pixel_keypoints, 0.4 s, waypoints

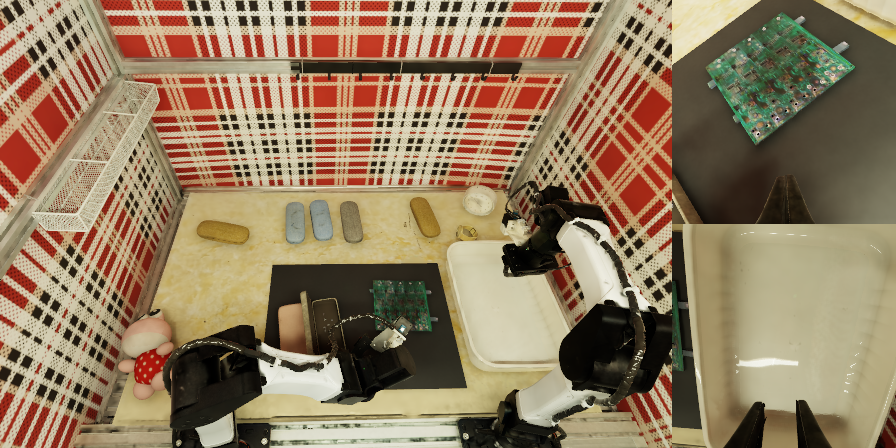R 420 113 848, -4 51 86, 99 -8 9, 19. L 113 284 838, 35 -9 93, 77 60 -23, 1. Camera 895, 1 -64 -77

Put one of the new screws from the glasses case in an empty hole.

R701537500666572500684569500 L549736525563681511557677509
